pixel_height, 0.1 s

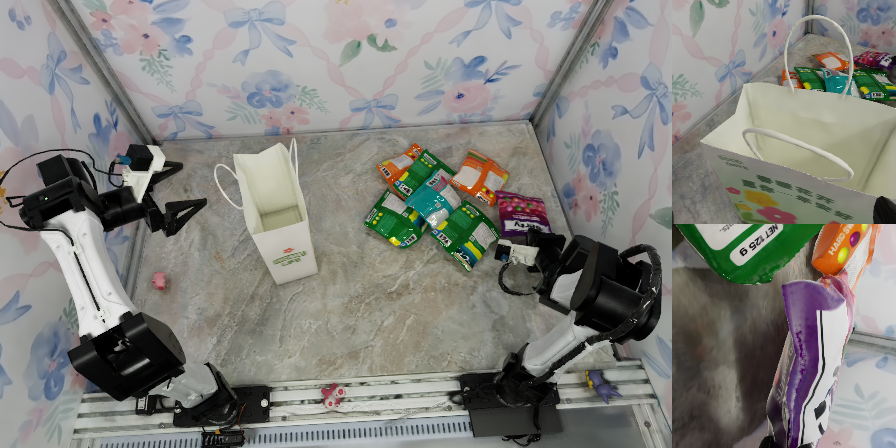R 468 931 481, -1 46 89, 0 -89 46, 12. L -283 612 423, 76 30 57, 59 3 -81, 93. Camera 970, -2 87 49, 100 2 0

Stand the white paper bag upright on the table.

R532234038500499500515 L188185358500500500500
